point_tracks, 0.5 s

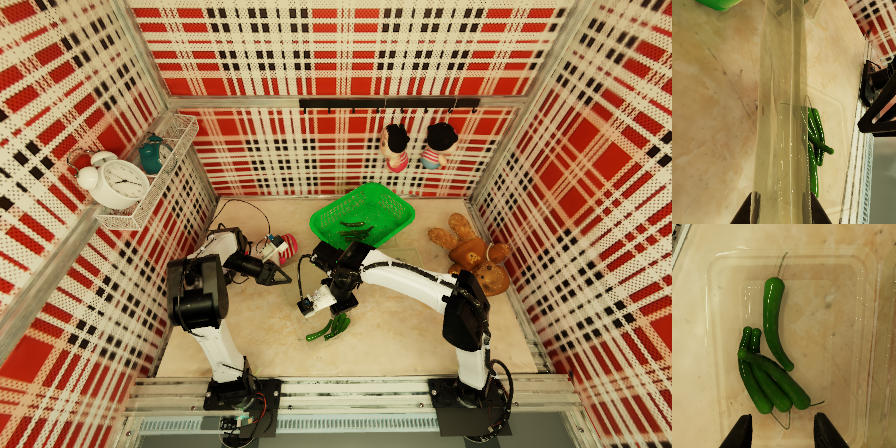R -11 244 785, -24 72 65, -48 -67 56, 37. L -155 171 847, 84 40 36, 37 5 -93, 26. Camera 880, 1 -64 -77
0: (342.8, 285.0, 0.706)
1: (336.8, 317.3, 0.769)
2: (327.4, 300.5, 0.801)
10: (249.2, 265.6, 0.804)
11: (287.7, 280.8, 0.825)
12: (284.8, 277.2, 0.868)

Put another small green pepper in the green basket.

0: (330.0, 299.1, 0.697)
1: (326.0, 328.2, 0.766)
2: (318.8, 312.2, 0.795)
10: (249.2, 265.6, 0.804)
11: (287.7, 280.7, 0.825)
12: (284.8, 277.1, 0.868)
